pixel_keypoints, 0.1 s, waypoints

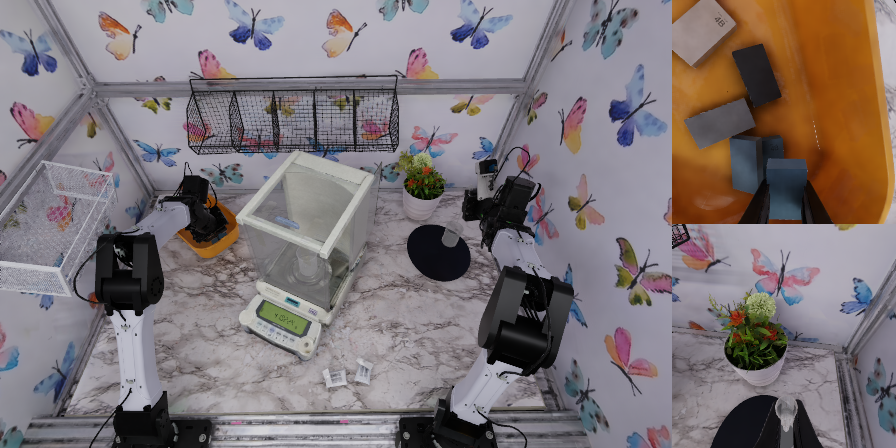R 349 -79 914, -10 -45 89, 99 -12 5, 11. L -354 22 1065, 8 25 97, 81 -58 8, 23. Camera 885, 0 -63 -77

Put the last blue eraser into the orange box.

R656484500629456501636455500 L367495500389505500381514501
